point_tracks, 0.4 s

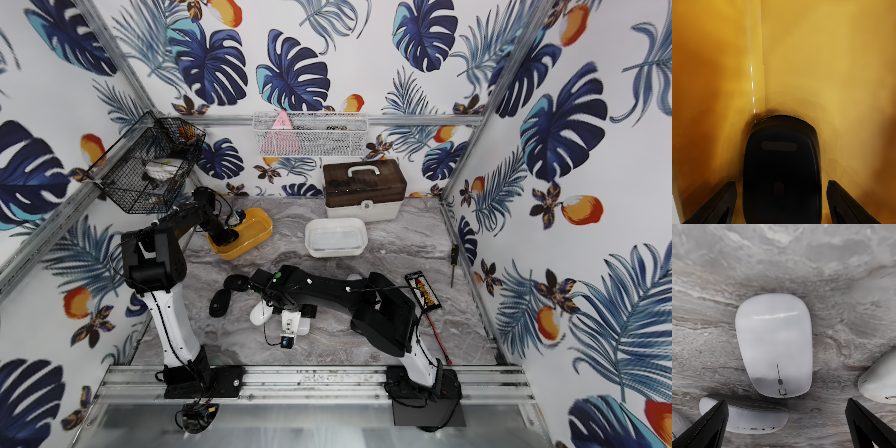R -118 269 728, 2 52 86, -99 -8 7, 84. L -452 47 932, -6 36 93, 62 75 -25, 67. Camera 796, 0 -63 -78
0: (291.7, 299.8, 0.625)
1: (314.9, 310.3, 0.724)
2: (282.9, 306.9, 0.732)
10: (212.0, 224.9, 0.820)
11: (230.4, 243.7, 0.921)
12: (219.9, 227.5, 0.943)

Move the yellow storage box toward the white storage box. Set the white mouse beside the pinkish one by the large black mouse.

0: (308.6, 272.3, 0.624)
1: (319.0, 305.0, 0.688)
2: (301.2, 278.8, 0.741)
10: (212.5, 209.4, 0.735)
11: (232.2, 232.6, 0.832)
12: (221.9, 218.0, 0.855)
